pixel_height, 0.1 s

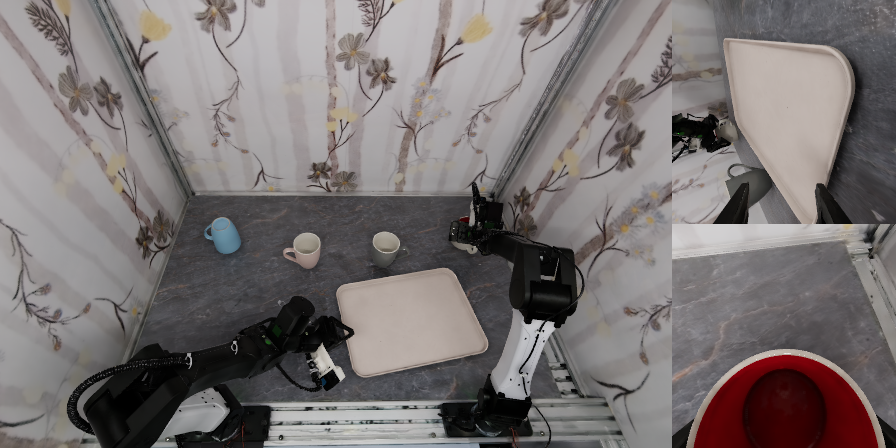R 452 847 668, 11 73 68, 99 0 -15, 94. L 34 818 305, 79 56 23, -54 83 -15, 46. Camera 900, 2 77 64, 100 -2 0

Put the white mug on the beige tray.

R467232054501500500500 L330338067470482511501
